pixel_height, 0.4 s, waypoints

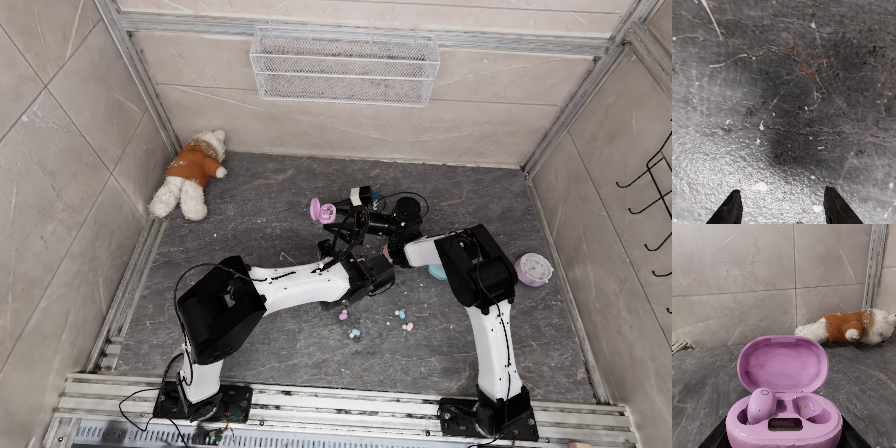R 7 720 496, -99 -6 11, 11 7 99, 59. L 17 815 344, -16 91 39, 93 0 37, 49. Camera 869, 2 83 55, 100 -3 0

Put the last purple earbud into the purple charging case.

R331217149500500500490 L346316052499502500501
